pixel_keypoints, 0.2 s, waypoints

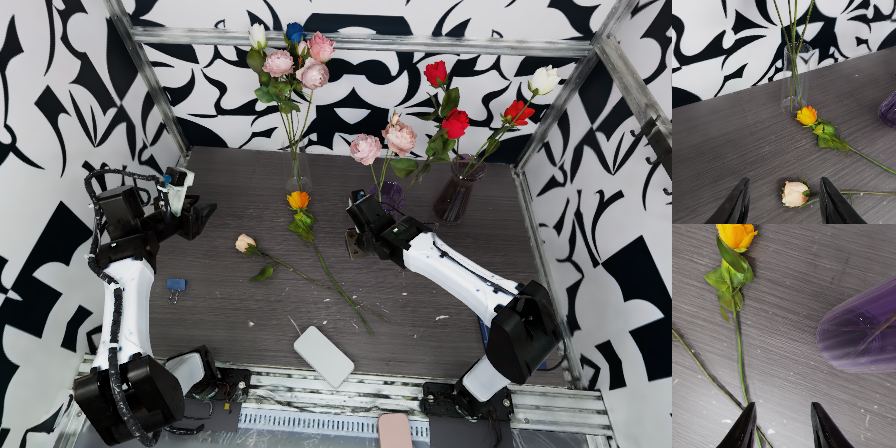R 56 39 888, -22 3 98, 95 -23 22, 36. L -302 -47 817, 44 -44 78, 87 41 -26, 46. Camera 928, 1 -54 -84

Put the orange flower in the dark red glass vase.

R523521511501535508519527508 L325504500381479499356460501
